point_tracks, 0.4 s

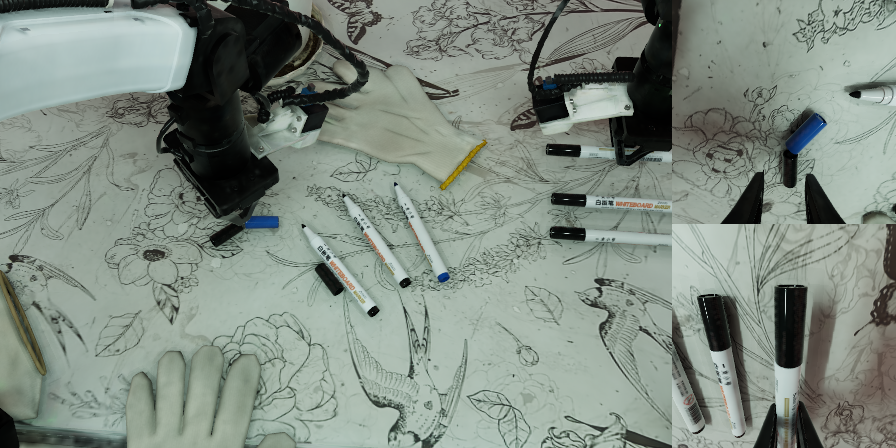R 310 -79 817, 1 52 86, 7 -86 51, 12. L -105 -20 777, 2 49 87, 62 68 -40, 28. Camera 703, 0 -51 -86
0: (667.0, 74.0, 0.714)
1: (627.9, 162.9, 0.808)
2: (624.0, 138.7, 0.825)
10: (214.0, 133.7, 0.672)
11: (246.1, 219.9, 0.767)
12: (219.5, 188.3, 0.786)

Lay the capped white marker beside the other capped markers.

0: (667.0, 73.8, 0.714)
1: (627.1, 158.1, 0.812)
2: (624.8, 143.1, 0.822)
10: (212.4, 138.7, 0.672)
11: (241.8, 226.7, 0.765)
12: (216.0, 195.2, 0.785)
